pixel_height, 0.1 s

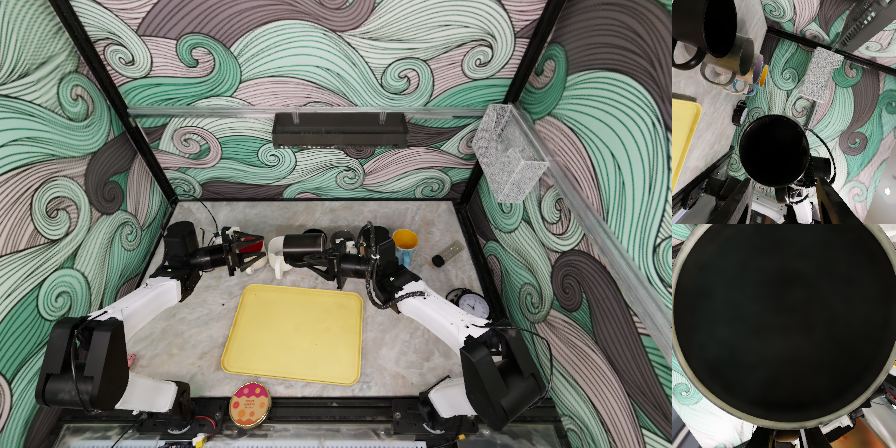R -65 637 420, -95 20 23, 8 90 -43, 15. L -196 655 477, 93 13 35, 1 -95 33, 47. Camera 898, 0 76 65, 100 0 0

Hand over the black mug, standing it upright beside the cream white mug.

R306254294514495509485 L260248249505503498501
